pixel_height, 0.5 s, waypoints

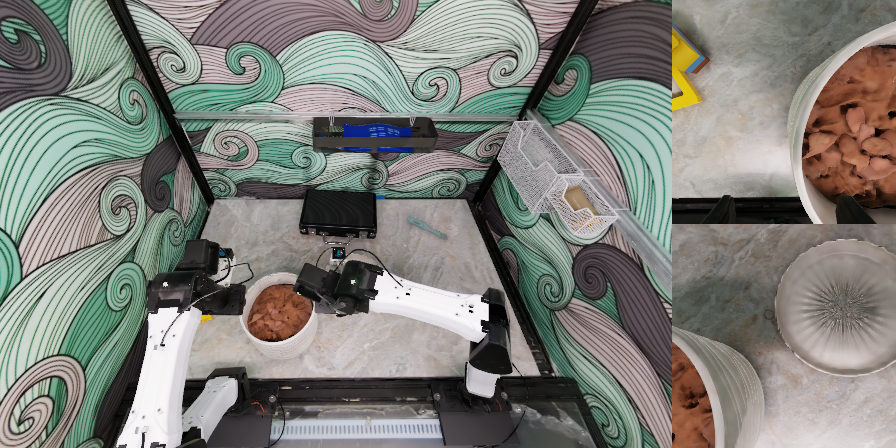R -1 682 323, -12 90 42, 99 12 3, 33. L -252 663 304, 1 94 33, 100 -1 0, 55. Camera 885, 1 77 64, 100 -1 0

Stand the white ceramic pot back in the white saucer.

R315308214518502486501 L237303215499498501499
